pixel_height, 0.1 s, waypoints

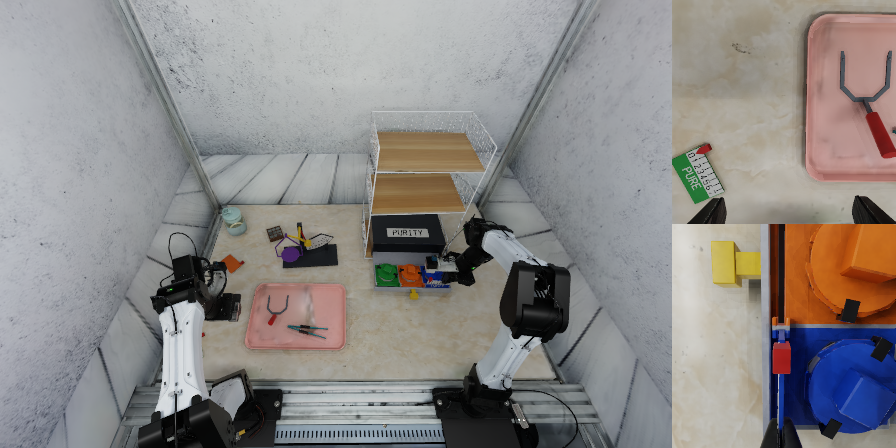R 353 814 468, -31 95 0, 4 1 100, 2. L -309 734 330, 1 95 32, 100 -1 1, 72. Camera 890, 0 75 66, 100 0 0

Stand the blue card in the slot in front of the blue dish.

R445281074500501500498 L224310157500500500499
